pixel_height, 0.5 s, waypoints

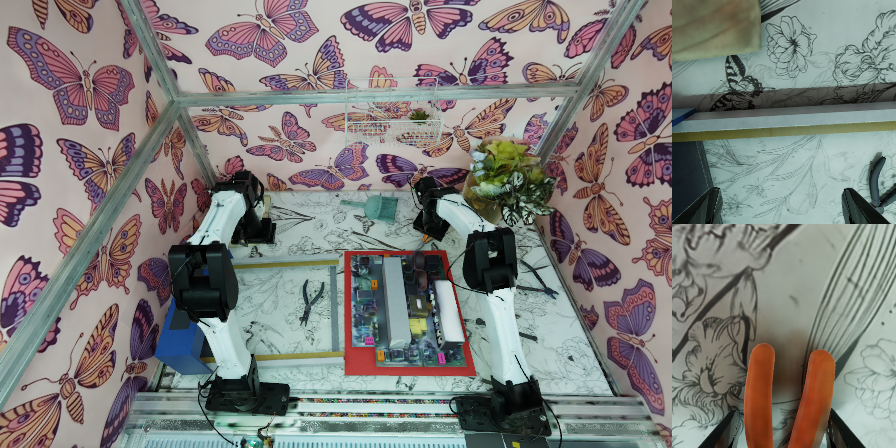R 291 870 663, 18 95 24, 81 -1 -58, 54. L -253 753 552, 0 99 13, 100 0 -2, 74. Camera 885, -3 77 63, 100 4 0

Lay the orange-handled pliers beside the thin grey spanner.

R431233016499499500446 L259243131500500501501
